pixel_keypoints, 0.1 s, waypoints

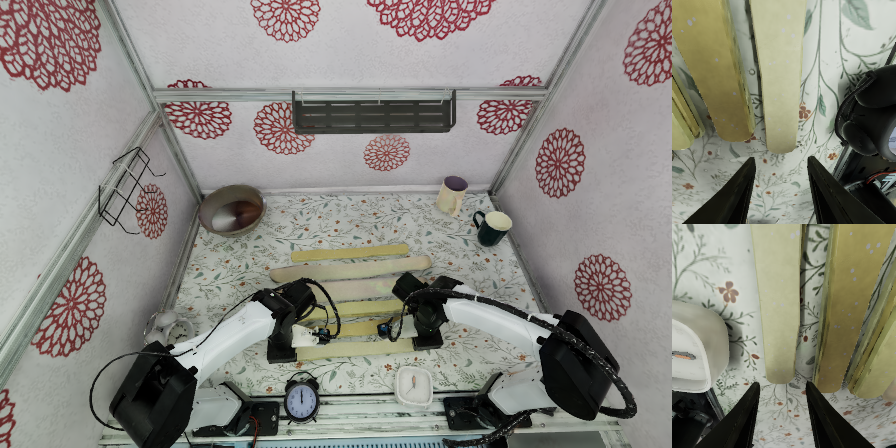R 221 305 837, 2 64 77, -8 -76 64, 49. L -132 328 816, -2 65 76, 8 76 -65, 50. Camera 892, 0 -63 -77

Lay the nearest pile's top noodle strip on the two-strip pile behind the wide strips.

R592643500585692498578649504 L444662502449711500450666505
